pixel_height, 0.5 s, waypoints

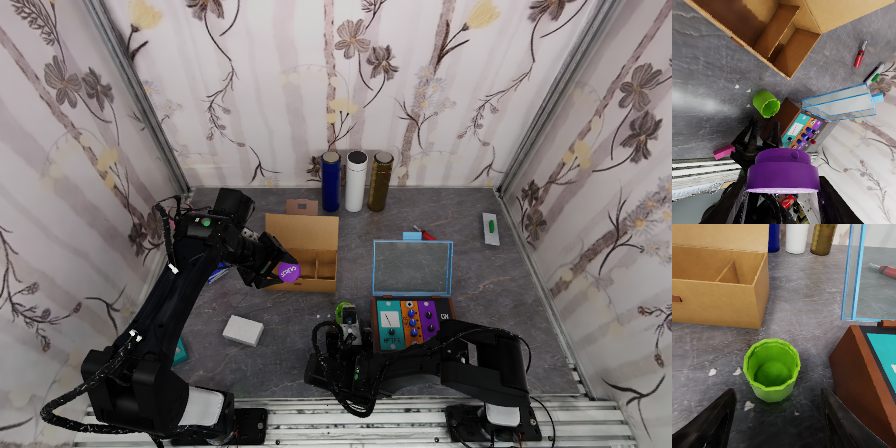R 44 829 332, -1 42 91, 100 -4 3, 65. L -104 646 386, 60 79 16, 61 -57 55, 51. Camera 882, 1 78 62, 100 -1 0

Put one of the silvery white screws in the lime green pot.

R353321096491497499501 L285270236500500500492
